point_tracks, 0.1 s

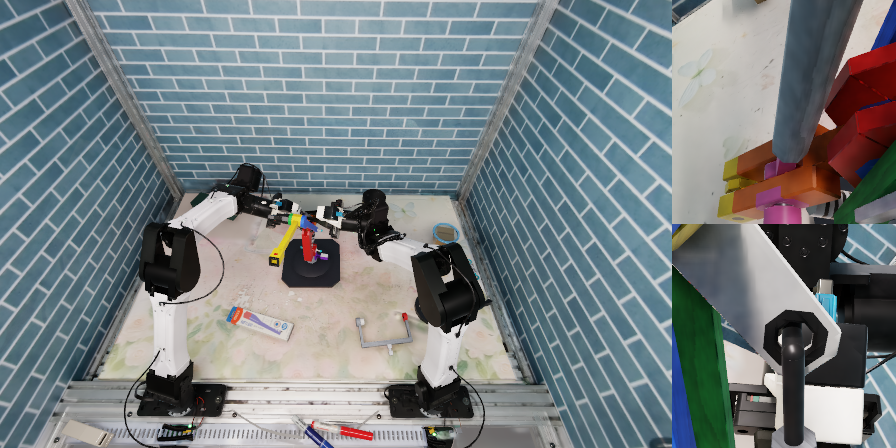R -74 -23 814, -98 -13 11, 15 -98 10, 10. L -112 -19 916, 88 25 40, -17 96 -20, 12. Camera 861, 1 -65 -76
0: (352.5, 221.5, 0.800)
1: (307.9, 221.1, 0.812)
2: (309.6, 210.2, 0.815)
10: (261.0, 207.2, 0.868)
11: (298.5, 222.8, 0.913)
12: (300.6, 212.7, 0.920)

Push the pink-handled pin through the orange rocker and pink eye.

0: (352.5, 221.6, 0.800)
1: (308.2, 219.3, 0.813)
2: (309.4, 212.1, 0.815)
10: (262.1, 207.7, 0.870)
11: (299.8, 221.5, 0.915)
12: (301.2, 215.2, 0.919)
